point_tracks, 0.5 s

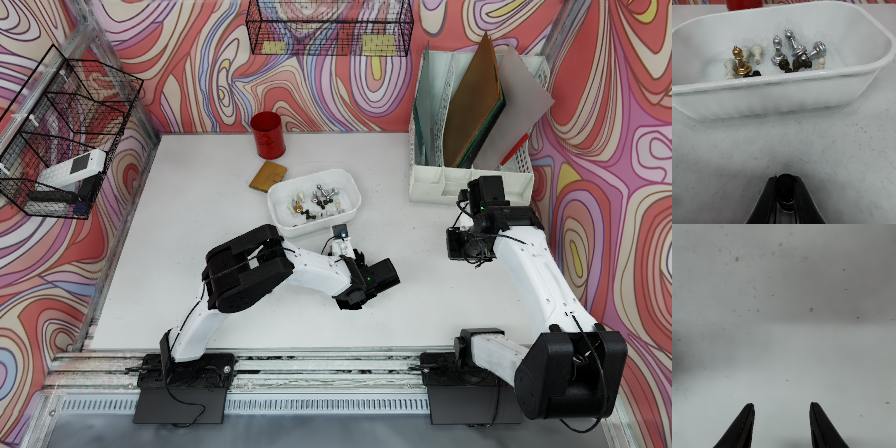R 278 58 851, 1 25 97, 100 -1 -1, 37. L -2 66 968, -24 -47 85, 97 -19 17, 13. Camera 879, -1 -56 -83
0: (479.7, 239.0, 0.734)
1: (447.8, 250.2, 0.851)
2: (473.3, 250.0, 0.850)
10: (348.1, 277.7, 0.866)
11: (341.5, 248.7, 0.971)
12: (329.0, 251.3, 0.965)

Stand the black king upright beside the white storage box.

0: (479.7, 239.1, 0.734)
1: (447.7, 250.2, 0.851)
2: (473.5, 250.1, 0.850)
10: (347.9, 278.5, 0.869)
11: (339.0, 248.2, 0.970)
12: (331.4, 250.0, 0.967)
